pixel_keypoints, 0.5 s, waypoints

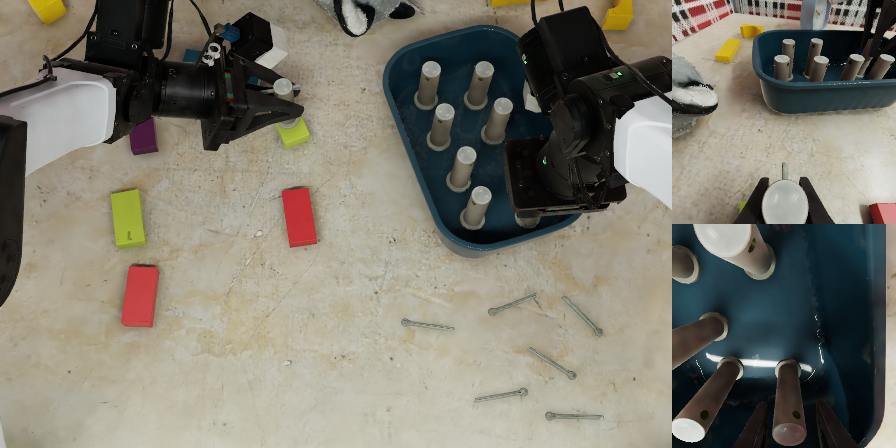R 205 -27 856, -1 24 97, 100 -8 3, 32. L -50 -130 905, 91 3 42, 15 91 -39, 20. Camera 853, 0 -36 -93

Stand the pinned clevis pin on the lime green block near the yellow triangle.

R738403500677463500732455500 L344300503456325511452301501
